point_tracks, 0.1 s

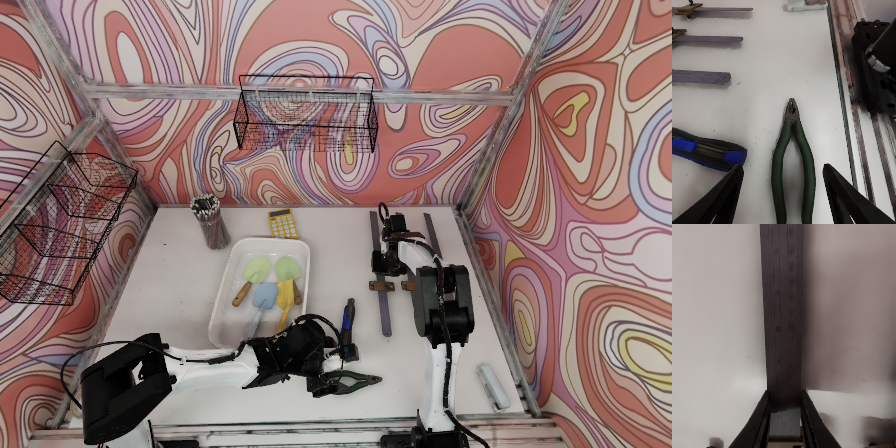R 141 149 1040, -18 42 89, 98 11 15, 27. L 15 357 803, 71 40 58, 10 76 -64, 76. Camera 910, 3 -64 -76
0: (393.4, 258.7, 0.933)
1: (373.4, 270.2, 1.037)
2: (387.8, 271.6, 1.044)
10: (304.6, 362.6, 0.733)
11: (344.3, 391.2, 0.773)
12: (339.9, 350.3, 0.834)

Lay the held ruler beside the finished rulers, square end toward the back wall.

0: (393.4, 258.6, 0.934)
1: (370.2, 269.9, 1.035)
2: (391.0, 271.8, 1.045)
10: (305.6, 363.4, 0.733)
11: (345.4, 392.3, 0.772)
12: (341.0, 350.7, 0.834)
